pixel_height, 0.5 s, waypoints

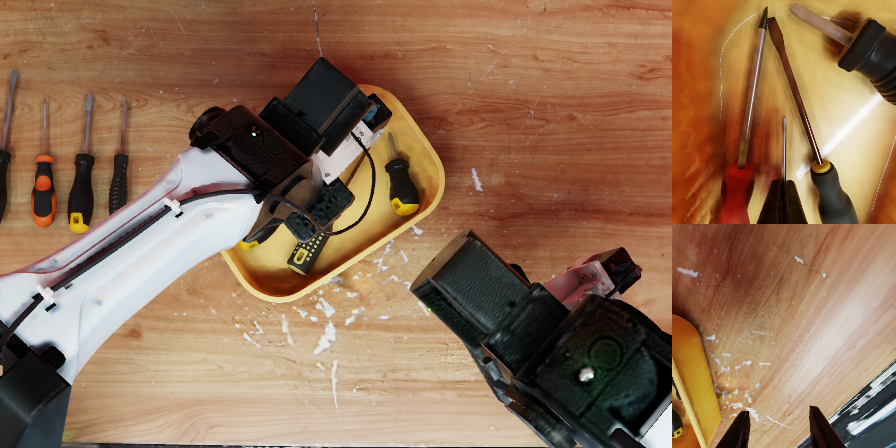R 142 637 16, 0 99 17, 51 15 -85, 40. L -29 728 162, 14 98 13, 65 0 -76, 2. Camera 757, 0 99 17, 100 0 0

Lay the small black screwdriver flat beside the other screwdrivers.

R490323120500500500500 L312169103501500499498
